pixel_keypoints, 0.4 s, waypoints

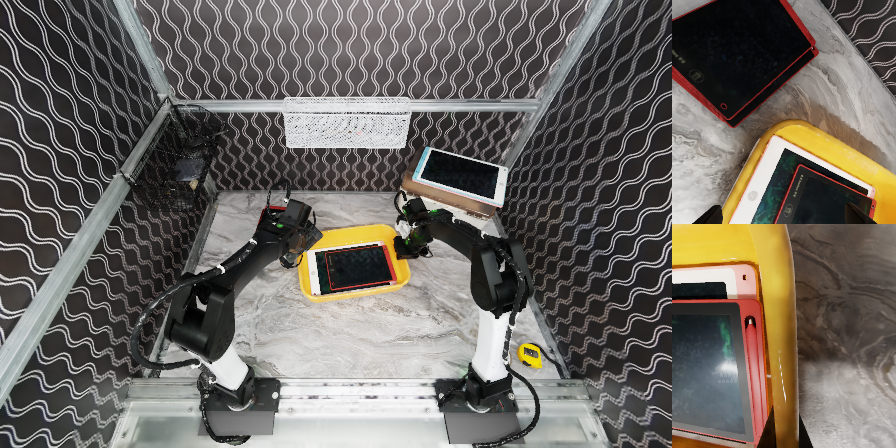R 217 111 978, -22 50 84, 97 1 25, 7. L -103 68 899, 11 16 98, 73 -68 3, 92. Camera 882, 0 -62 -78

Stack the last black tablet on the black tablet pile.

R580525500562549502566549499 L486519555513537521478553536
